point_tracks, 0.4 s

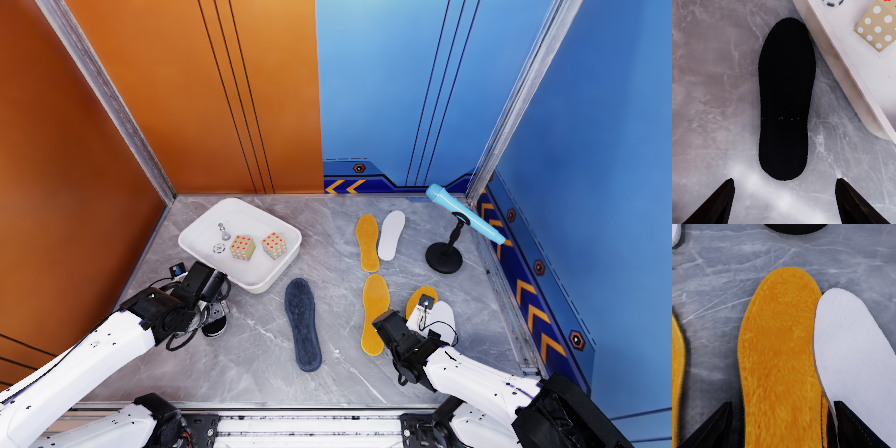R 210 276 766, 34 -3 94, 89 32 -32, 69. L -326 211 703, -26 23 94, 86 -39 33, 76. Camera 788, -1 -65 -76
0: (410.2, 346.8, 0.654)
1: (398.6, 320.4, 0.780)
2: (431.3, 335.0, 0.752)
10: (192.7, 313.6, 0.591)
11: (222.2, 301.0, 0.719)
12: (182.6, 320.1, 0.688)

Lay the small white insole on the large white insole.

0: (411.8, 343.7, 0.640)
1: (399.5, 317.4, 0.767)
2: (432.9, 332.3, 0.739)
10: (192.6, 313.7, 0.591)
11: (222.2, 301.0, 0.720)
12: (182.4, 320.2, 0.687)
